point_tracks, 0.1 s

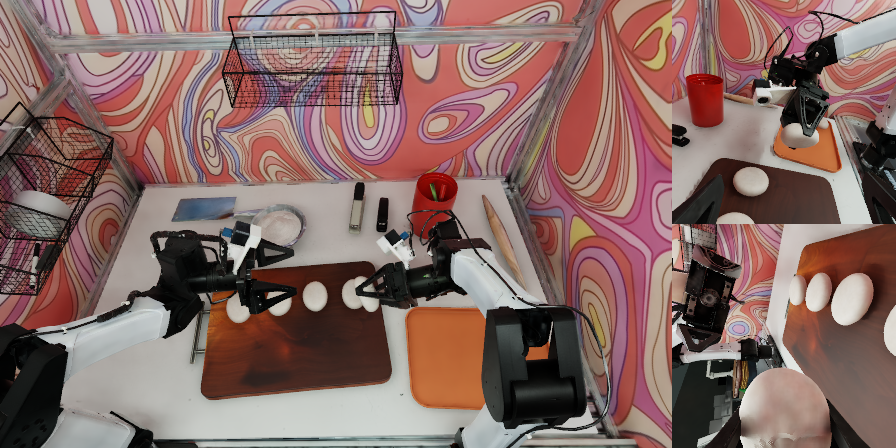R 60 137 766, -93 25 28, 36 39 85, 53. L -90 90 733, 99 -7 10, 12 61 -78, 98. Camera 854, -4 -63 -78
0: (427.2, 280.7, 0.733)
1: (360.9, 289.2, 0.736)
2: (371.8, 298.0, 0.797)
10: (222.9, 277.1, 0.721)
11: (288.9, 295.5, 0.686)
12: (287.5, 250.8, 0.779)

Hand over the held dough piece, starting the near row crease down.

0: (412.2, 272.6, 0.719)
1: (346.5, 271.2, 0.726)
2: (349.0, 278.1, 0.753)
10: (223.9, 277.4, 0.721)
11: (286.5, 291.0, 0.669)
12: (287.8, 244.0, 0.760)
